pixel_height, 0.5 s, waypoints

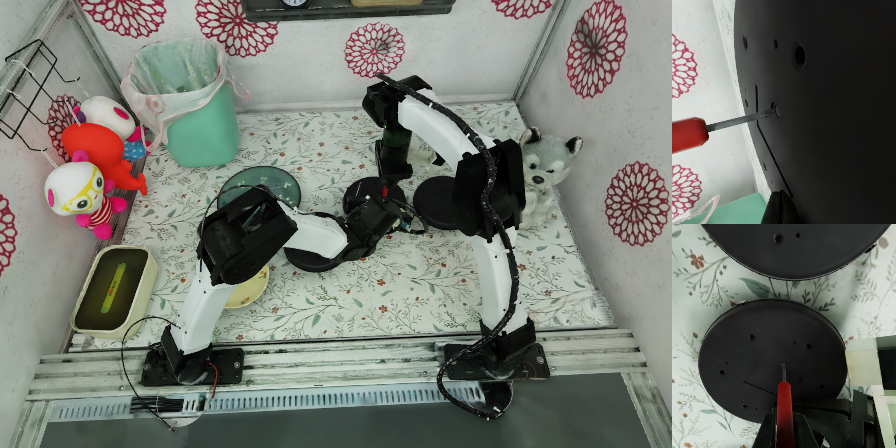R 107 715 581, -1 100 1, 10 1 -99, 9. L 39 786 573, 1 45 89, -9 89 -45, 0. Camera 832, -2 84 55, 100 2 0

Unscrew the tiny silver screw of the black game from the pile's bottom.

R389183111499479499491 L358205041498500501500
